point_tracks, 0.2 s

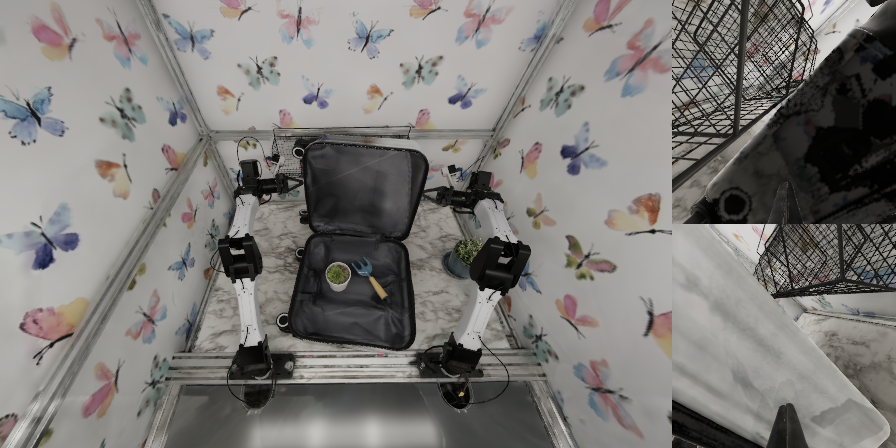R 327 -113 857, -94 -20 29, 29 2 96, 0. L -142 -157 890, 96 -15 25, 25 2 -97, 0. Camera 897, 0 -63 -78
0: (459.7, 199.0, 0.823)
1: (424.6, 193.1, 0.848)
2: (424.2, 193.9, 0.867)
10: (266.7, 186.5, 0.860)
11: (299.2, 182.6, 0.880)
12: (298.7, 183.4, 0.900)

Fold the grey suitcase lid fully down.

0: (459.4, 196.4, 0.802)
1: (423.4, 190.4, 0.828)
2: (423.1, 191.0, 0.847)
10: (270.2, 184.5, 0.844)
11: (303.3, 180.9, 0.863)
12: (302.7, 181.7, 0.883)
